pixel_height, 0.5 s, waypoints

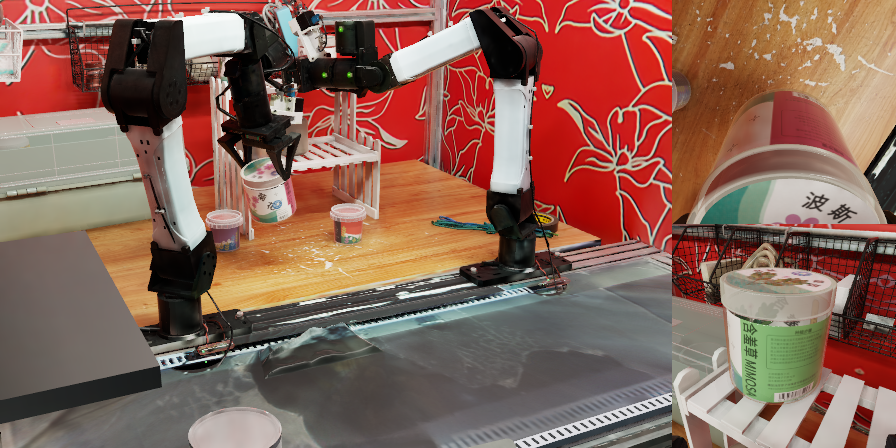R -110 236 1621, -83 5 56, 56 -3 83, 90. L -121 356 1323, 14 96 23, 81 2 -58, 83. Camera 550, 0 33 95, 100 0 0

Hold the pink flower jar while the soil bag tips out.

R333100275525437498501 L276127247494434420487
